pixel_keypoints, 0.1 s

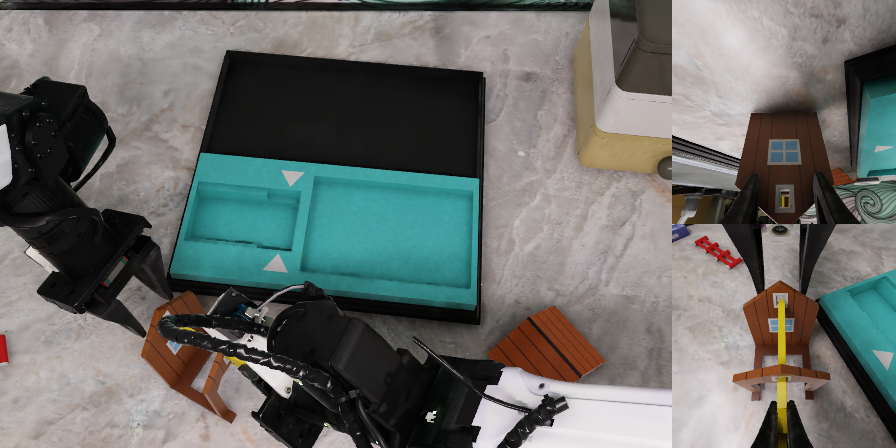R -76 134 660, -67 -2 75, 50 -75 43, 6. L -183 83 695, 42 64 65, 48 -76 43, 37. Camera 731, -1 -50 -87

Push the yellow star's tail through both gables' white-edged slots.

R504752500413728502424701498 L241521495337603494305669497
